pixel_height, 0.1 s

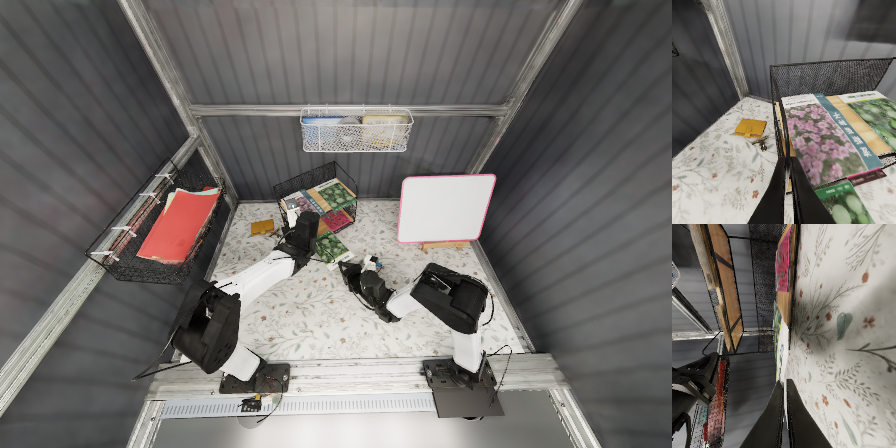R 14 725 389, -59 25 77, 16 97 -19, 2. L -154 582 495, -37 33 87, 92 -1 40, 4. Camera 797, 0 78 63, 100 1 0

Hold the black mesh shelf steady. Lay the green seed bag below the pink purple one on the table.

R344265087503502502498 L294220215500500500496
